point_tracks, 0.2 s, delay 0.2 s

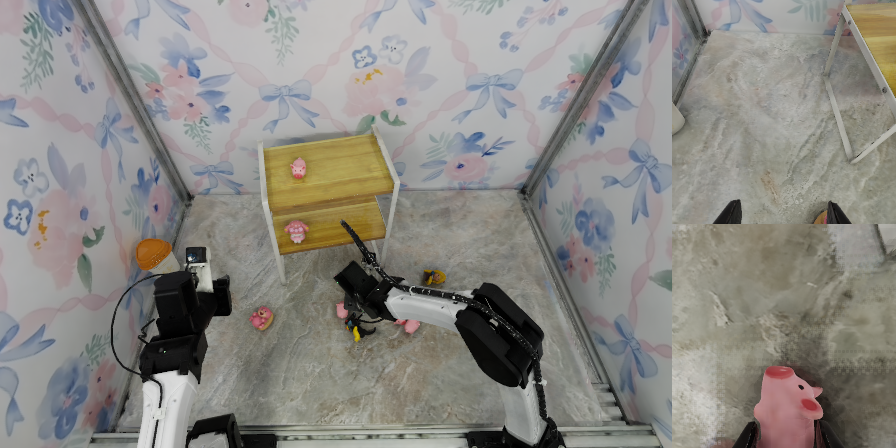R 66 195 967, -9 13 99, 99 13 7, 30. L -264 124 782, -2 -35 94, 100 -4 1, 47. Camera 907, -2 -61 -79
0: (368.3, 299.9, 0.848)
1: (351.5, 295.1, 0.965)
2: (369.6, 297.2, 0.969)
10: (197.0, 312.4, 0.670)
11: (231.0, 280.0, 0.783)
12: (200.3, 281.2, 0.782)

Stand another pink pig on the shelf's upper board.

0: (368.0, 299.5, 0.848)
1: (353.3, 294.9, 0.965)
2: (366.8, 296.5, 0.968)
10: (197.0, 312.3, 0.670)
11: (230.9, 280.0, 0.783)
12: (200.4, 281.2, 0.782)
